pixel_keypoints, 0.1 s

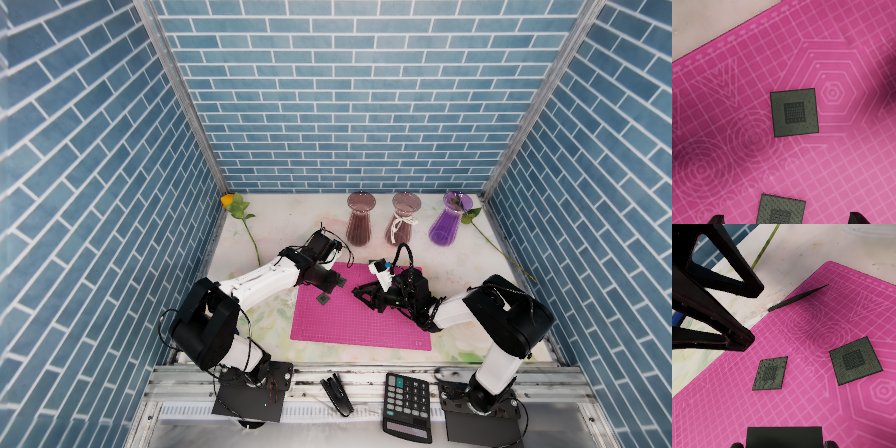R 78 214 876, -88 -4 48, 48 -24 85, 35. L -27 178 887, 29 34 89, 82 39 -41, 55. Camera 887, 0 -64 -77

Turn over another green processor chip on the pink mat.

R567608484529590499531590466 L478579465512586452492563468
